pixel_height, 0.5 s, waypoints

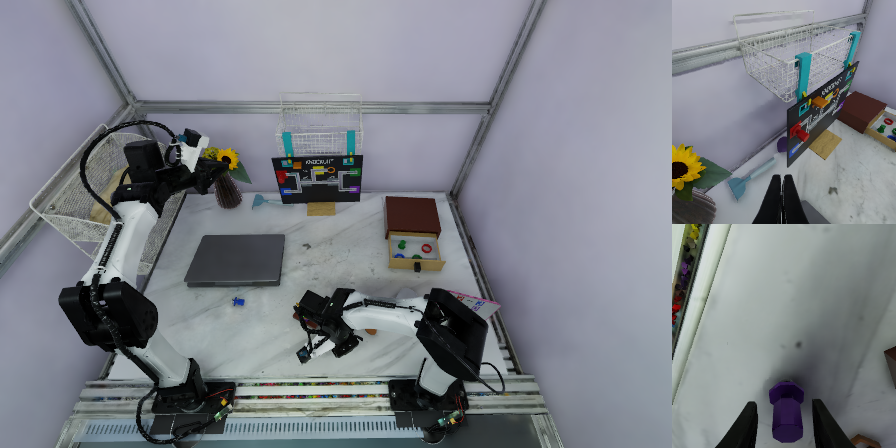R 12 848 255, 0 100 1, -52 -1 85, 38. L -299 510 609, 67 26 70, 72 1 -69, 0. Camera 881, 1 78 63, 100 -1 0

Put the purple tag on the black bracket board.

R338343036500500500462 L223167370500500500500
